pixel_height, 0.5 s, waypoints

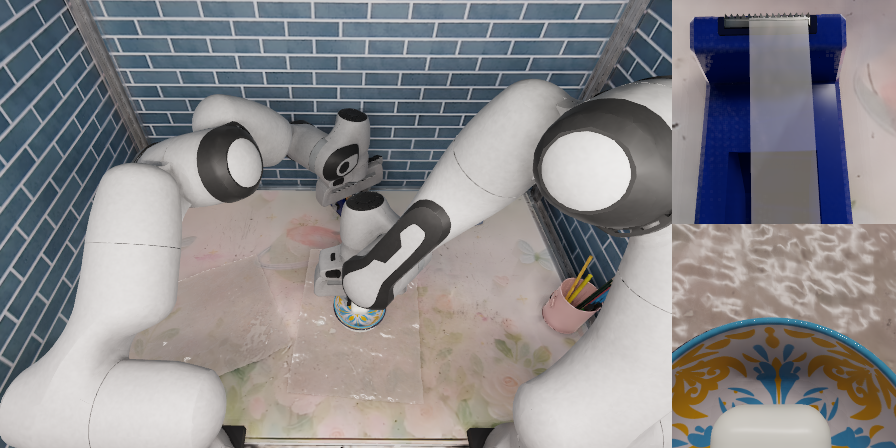R 54 783 450, 0 99 -15, -100 0 -3, 37. L 41 803 787, 0 100 0, -85 0 -53, 78. Camera 863, 0 76 66, 100 0 0

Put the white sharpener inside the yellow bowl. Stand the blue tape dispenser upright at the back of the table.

R359306051500500500492 L349186111500501500499
